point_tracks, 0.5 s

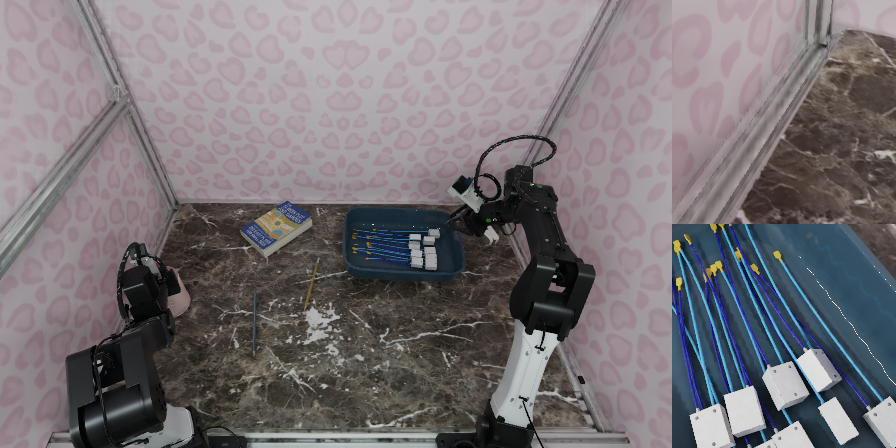R 317 -11 963, -63 14 76, 56 -60 57, 33. L -457 115 894, -39 -41 82, 91 -29 29, 28. Camera 890, 3 -66 -75
0: (495.4, 212.9, 0.871)
1: (448.7, 225.9, 0.948)
2: (455.9, 214.5, 0.978)
10: (153.5, 297.1, 0.795)
11: (165.2, 266.5, 0.901)
12: (144.8, 272.7, 0.887)

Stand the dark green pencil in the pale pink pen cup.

0: (495.4, 213.0, 0.871)
1: (448.8, 225.9, 0.948)
2: (455.9, 214.6, 0.977)
10: (183.0, 285.0, 0.751)
11: (201.4, 271.6, 0.872)
12: (180.7, 275.8, 0.861)
